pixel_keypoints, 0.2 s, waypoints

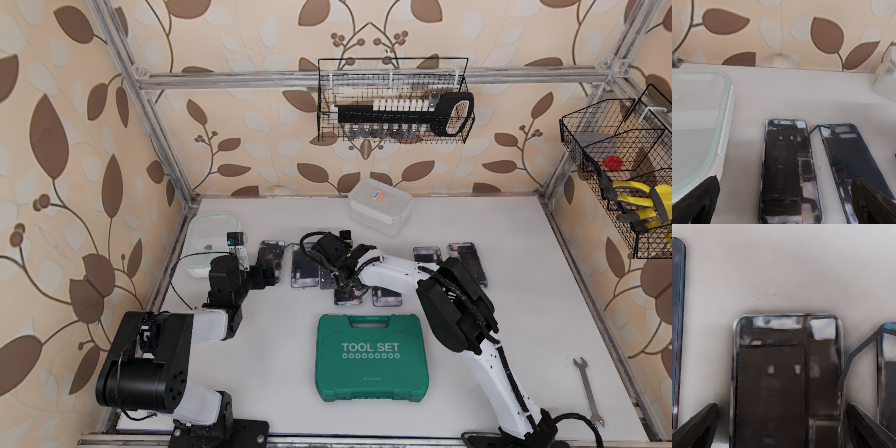R 29 145 1041, 2 19 98, 100 -3 -1, 92. L -213 91 977, 10 -43 90, 99 -4 -13, 92. Camera 893, -4 -66 -75

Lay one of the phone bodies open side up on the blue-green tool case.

R513576505499583504526581504
